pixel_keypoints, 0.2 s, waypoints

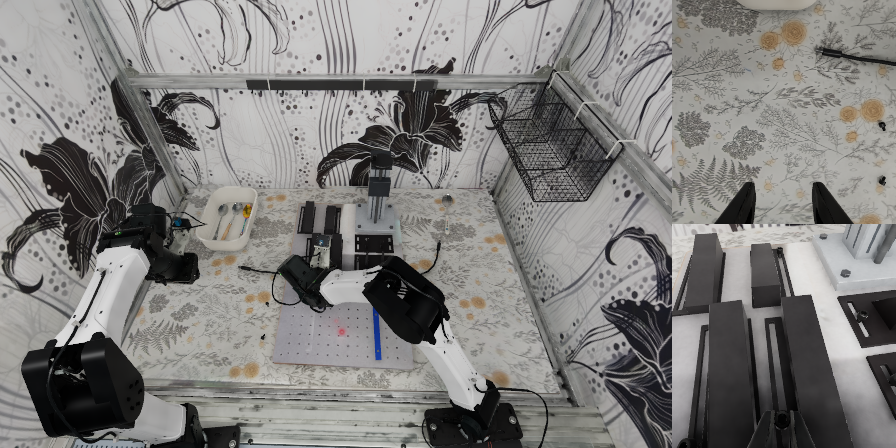R -30 113 991, 18 -32 93, 98 16 -13, 9. L -360 123 815, 3 35 94, 100 3 -4, 38. Camera 869, -2 -65 -76

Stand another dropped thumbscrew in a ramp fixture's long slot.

R479586500486557499492558501 L328556500367576500341574500
